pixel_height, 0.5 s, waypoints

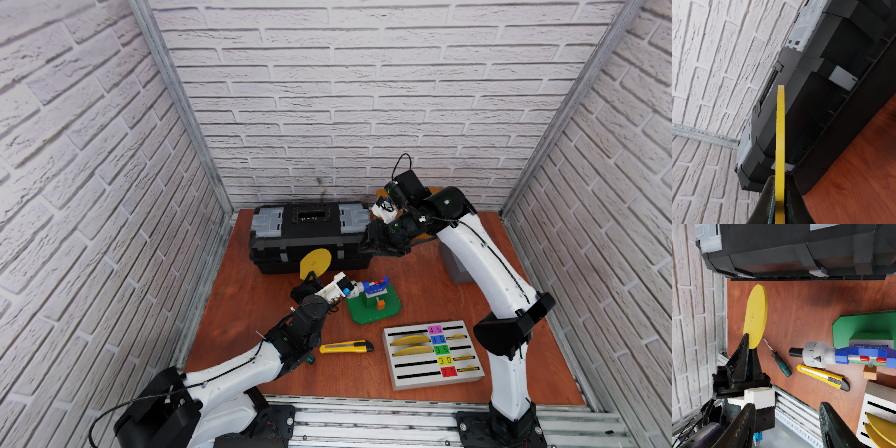R 75 589 422, -56 82 13, 83 55 12, 44. L -76 691 408, -3 20 98, 46 87 -16, 4. Camera 894, -1 76 65, 100 2 0

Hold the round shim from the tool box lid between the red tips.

R371250304479513514501 L335276230502499472496
